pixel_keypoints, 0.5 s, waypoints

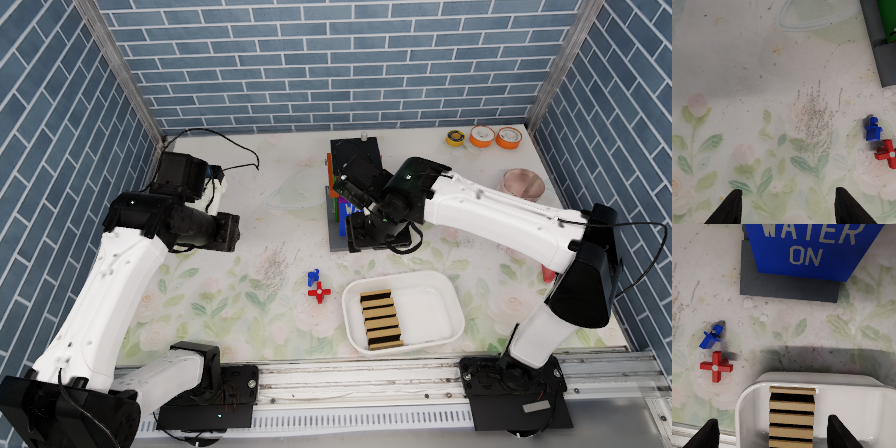R 70 36 766, -12 34 93, 98 -9 16, 66. L -226 19 749, 10 13 99, 99 11 -11, 60. Camera 836, -2 -57 -82

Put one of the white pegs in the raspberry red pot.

R520408519497401527526398515 L357504500406518500365511500
